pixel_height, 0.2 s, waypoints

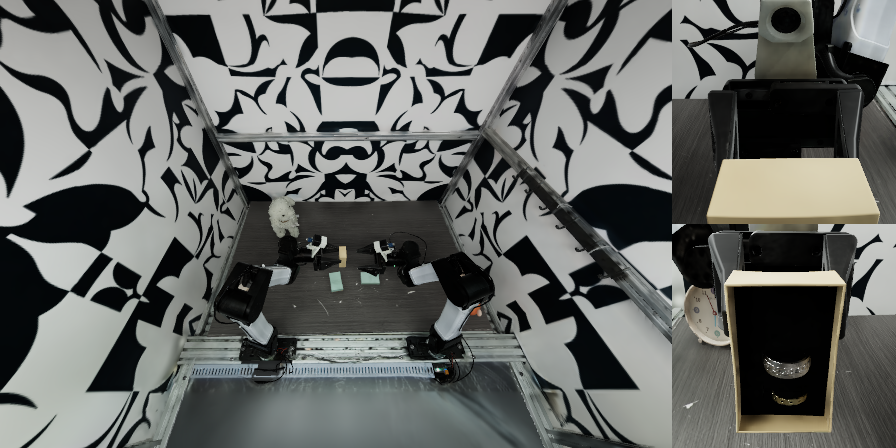R 100 724 400, -100 0 0, 0 1 100, 73. L 11 695 400, 100 0 1, 1 -1 -100, 46. Camera 893, 0 78 62, 100 -1 0

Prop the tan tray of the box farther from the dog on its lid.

R359259170500501500499 L338255198500500500499
